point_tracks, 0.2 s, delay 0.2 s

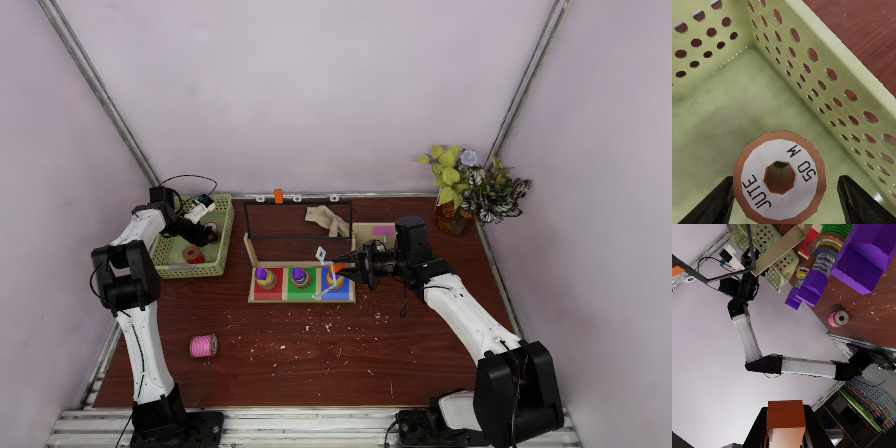R 7 97 759, -93 8 35, 15 98 16, 20. L -427 28 1078, 34 19 92, 81 44 -39, 73. Camera 900, -1 -63 -77
0: (390.0, 263.4, 0.717)
1: (337.7, 257.3, 0.756)
2: (340.2, 273.6, 0.762)
10: (178.4, 225.8, 0.967)
11: (216.2, 238.9, 1.060)
12: (197.8, 226.4, 1.096)

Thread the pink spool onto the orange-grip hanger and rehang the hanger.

0: (390.0, 263.3, 0.717)
1: (338.3, 261.3, 0.758)
2: (339.6, 269.5, 0.761)
10: (162.6, 228.8, 0.888)
11: (205.8, 246.8, 0.973)
12: (187.0, 227.5, 1.019)
